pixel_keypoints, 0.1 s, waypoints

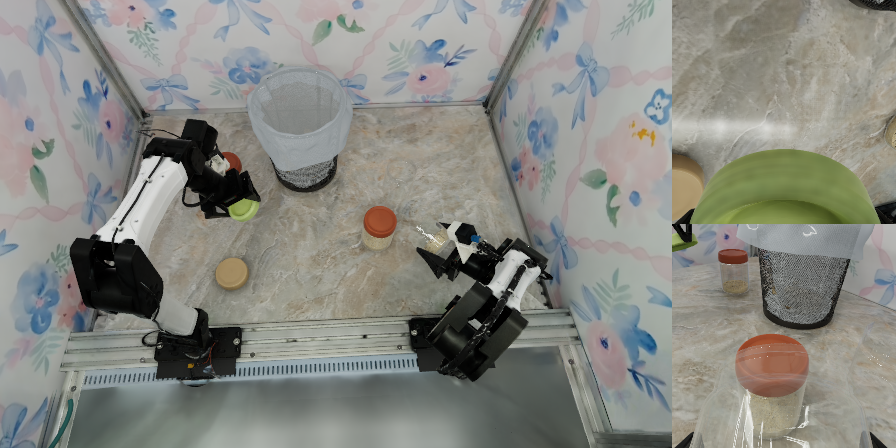R 220 34 859, -75 -49 45, 64 -71 30, 78. L -223 -46 892, 38 34 86, 87 -43 -22, 81. Camera 938, 1 -47 -88

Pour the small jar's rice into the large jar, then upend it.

R642565497583543493604504495 L373441502416464508396481497
